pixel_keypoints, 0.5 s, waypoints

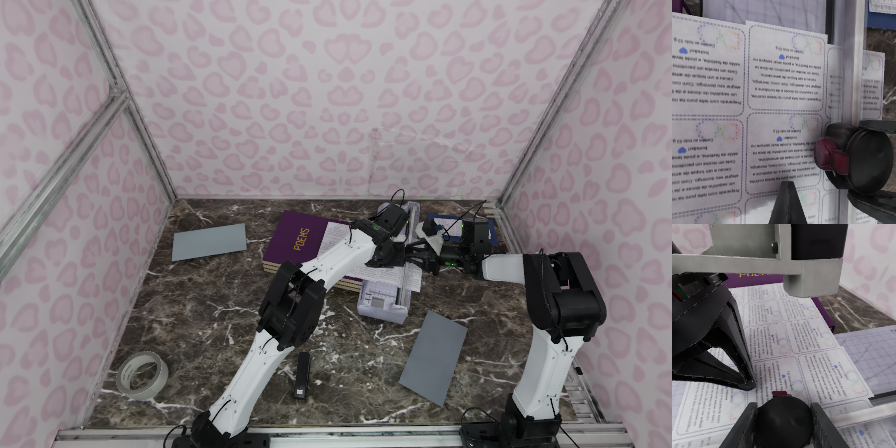R 203 78 979, -87 -6 49, 40 -68 62, 38. L 152 105 983, 32 33 89, 94 0 -34, 0. Camera 889, 3 -65 -76

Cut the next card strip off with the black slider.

R616493594574499591578482583 L541551510552569509545568508
